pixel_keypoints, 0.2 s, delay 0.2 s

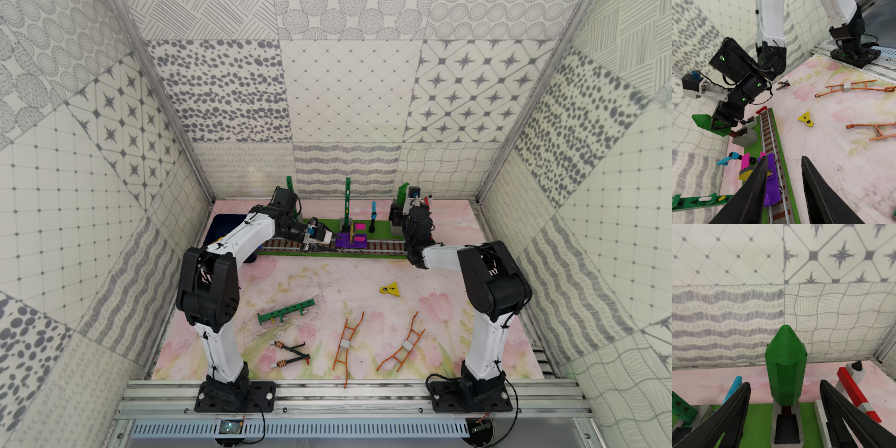R 238 -75 968, 3 -68 73, 100 2 -2, 73. L -3 57 820, 93 30 23, -27 95 -16, 35. Camera 878, 0 -64 -76

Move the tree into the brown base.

R574494518553460518584461516 L460511500496545499502514501
